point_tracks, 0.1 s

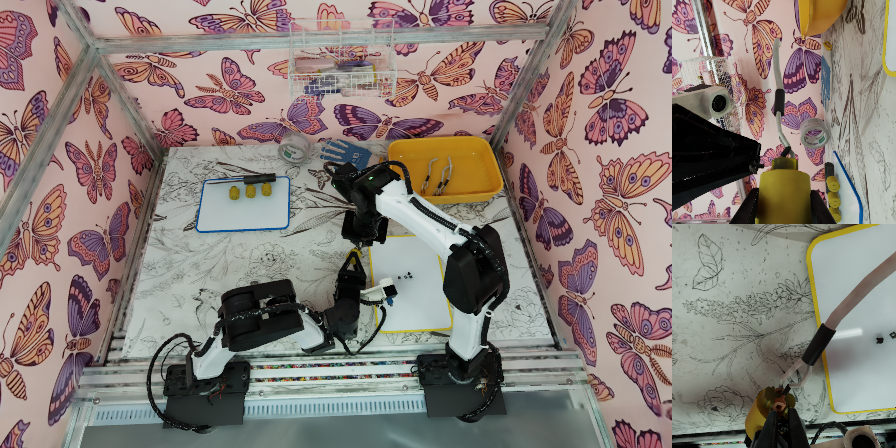R 62 49 928, -6 52 85, 98 20 -5, 6. L 41 89 940, 11 -85 51, -11 50 86, 31. Camera 974, -1 -51 -86
0: (367.2, 218.1, 0.825)
1: (355.5, 242.5, 0.928)
2: (365.9, 244.6, 0.927)
10: (347.6, 305.1, 0.878)
11: (350.8, 263.4, 0.961)
12: (353.8, 255.0, 0.918)

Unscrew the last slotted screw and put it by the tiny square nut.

0: (366.6, 216.9, 0.823)
1: (356.0, 241.6, 0.926)
2: (363.9, 243.2, 0.926)
10: (348.2, 305.4, 0.880)
11: (352.0, 261.5, 0.951)
12: (353.3, 258.1, 0.934)
